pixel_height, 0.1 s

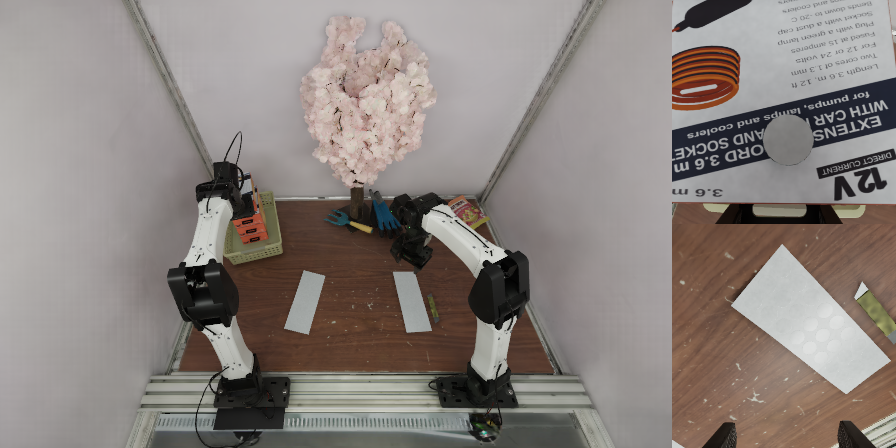R 208 736 441, 2 100 -7, 74 -6 -67, 59. L -326 653 599, -17 83 53, 96 2 28, 39. Camera 887, -2 77 64, 100 2 0

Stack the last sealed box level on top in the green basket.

R408265151500500500501 L241209223504502499497
